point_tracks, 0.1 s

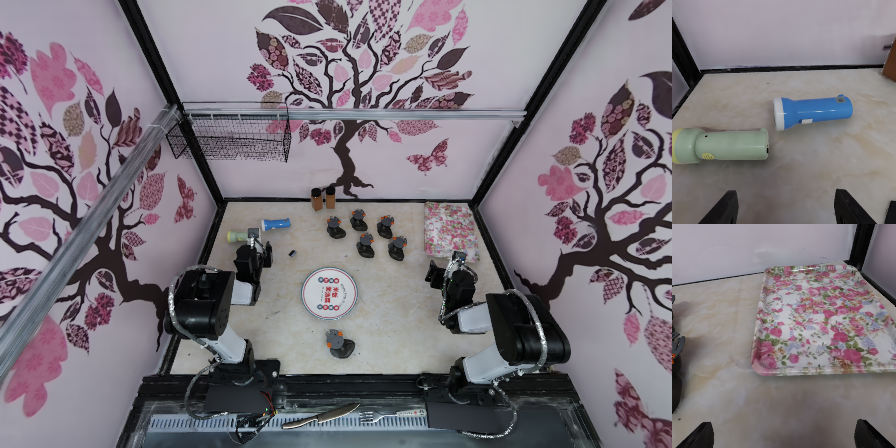R 374 146 937, 16 -50 85, 98 19 -7, 81. L -274 74 967, -9 -51 85, 99 2 11, 56. Camera 903, 1 -63 -78
0: (451.2, 290.8, 0.835)
1: (429.5, 263.3, 0.941)
2: (458.9, 269.1, 0.934)
10: (253.5, 266.7, 0.865)
11: (270.2, 245.0, 0.972)
12: (248.3, 244.8, 0.963)

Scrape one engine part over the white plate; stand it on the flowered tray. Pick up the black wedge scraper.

0: (447.7, 287.1, 0.837)
1: (425.2, 260.9, 0.943)
2: (454.3, 265.4, 0.938)
10: (251.2, 262.3, 0.864)
11: (273.1, 245.2, 0.972)
12: (252.5, 239.9, 0.967)
